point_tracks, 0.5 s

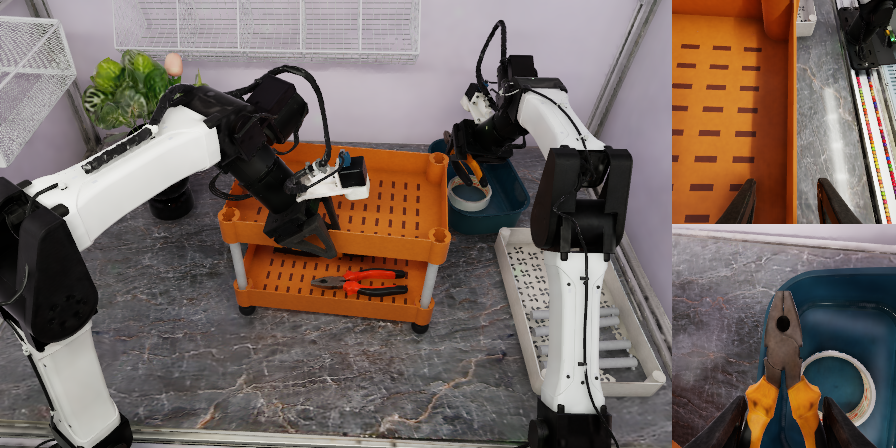R 248 -134 1040, -35 26 90, 93 4 35, 53. L -9 20 737, 62 62 48, -11 68 -72, 40. Camera 768, 1 -69 -72
0: (500.2, 130.5, 0.932)
1: (445.8, 154.4, 1.027)
2: (477.4, 157.6, 1.053)
10: (270.7, 181.9, 0.679)
11: (326.5, 253.6, 0.716)
12: (331.8, 223.6, 0.759)

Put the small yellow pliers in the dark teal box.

0: (493.1, 156.7, 0.987)
1: (452.9, 178.1, 1.092)
2: (466.8, 179.7, 1.101)
10: (271.4, 185.1, 0.680)
11: (327.4, 256.0, 0.718)
12: (333.0, 225.2, 0.760)
